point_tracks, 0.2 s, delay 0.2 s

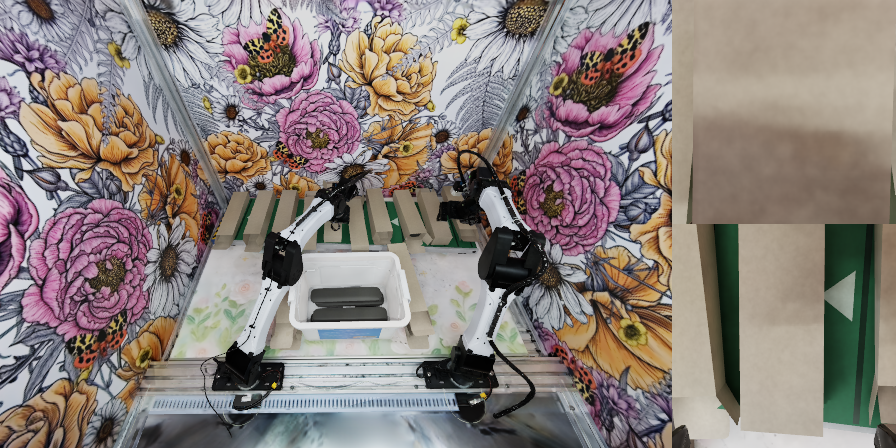R 421 -17 949, -11 32 94, 99 9 8, 89. L -11 -28 1030, -8 15 99, 100 6 7, 69. Camera 853, -3 -67 -74
0: (470.1, 206.9, 0.836)
1: (436.4, 218.0, 0.944)
2: (464.9, 220.6, 0.953)
10: (335.6, 211.0, 0.912)
11: (344.4, 217.8, 1.033)
12: (322.1, 216.3, 1.027)

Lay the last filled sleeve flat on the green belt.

0: (470.1, 207.0, 0.835)
1: (436.2, 218.0, 0.944)
2: (465.0, 220.7, 0.953)
10: (335.6, 216.4, 0.947)
11: (343.5, 221.8, 1.068)
12: (323.6, 220.7, 1.063)
